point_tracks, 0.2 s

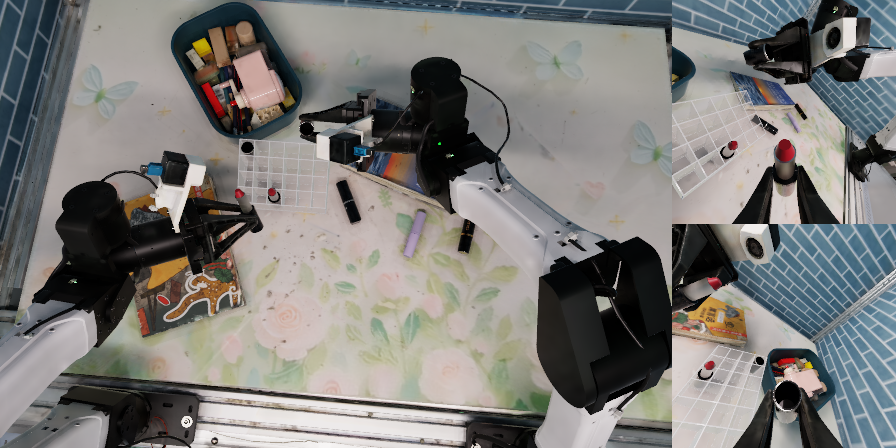R -37 -137 636, -97 -10 22, 0 -91 -42, 20. L -126 -9 628, 90 -27 34, 43 52 -74, 19. Camera 750, 0 -23 -97
0: (394.8, 131.3, 0.610)
1: (309.7, 140.3, 0.645)
2: (309.0, 112.1, 0.628)
10: (155.4, 242.1, 0.587)
11: (249.4, 224.7, 0.613)
12: (241.2, 210.3, 0.642)

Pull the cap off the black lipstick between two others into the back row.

0: (375.6, 130.4, 0.612)
1: (292.6, 141.4, 0.648)
2: (292.7, 116.5, 0.642)
10: (146.9, 237.8, 0.599)
11: (236.8, 213.7, 0.637)
12: (227.3, 199.1, 0.655)
